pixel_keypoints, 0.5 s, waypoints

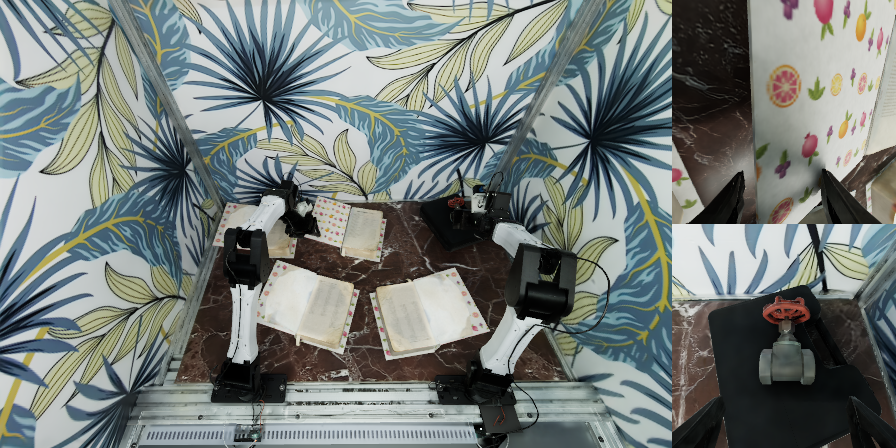R 467 -26 982, 3 -17 99, 100 -1 -3, 92. L -92 41 1023, 47 49 73, 88 -16 -45, 57. Camera 879, -3 -64 -77

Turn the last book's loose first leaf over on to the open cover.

R646497500612489501647489500 L451481395481509401459513407
